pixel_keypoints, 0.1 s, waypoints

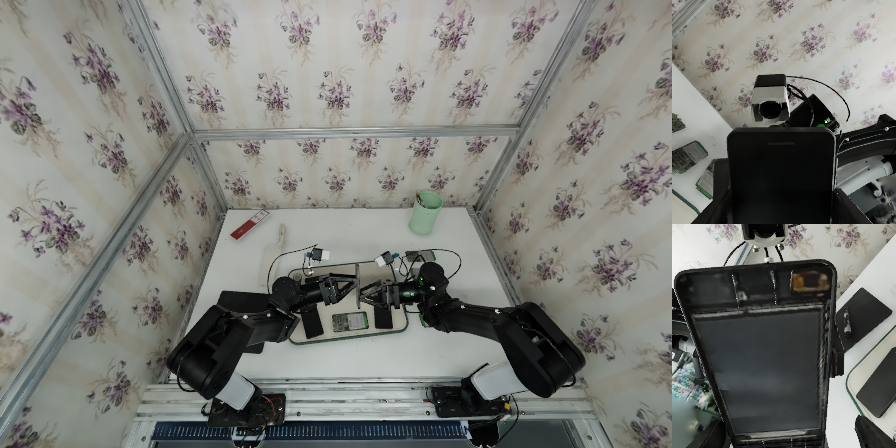R 73 195 749, -100 6 -1, 0 8 100, 76. L 48 154 743, 96 -28 3, 2 -4 -100, 57. Camera 899, -1 -67 -75

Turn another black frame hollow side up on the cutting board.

R569598493527607485523596497 L475603502519588507516581496
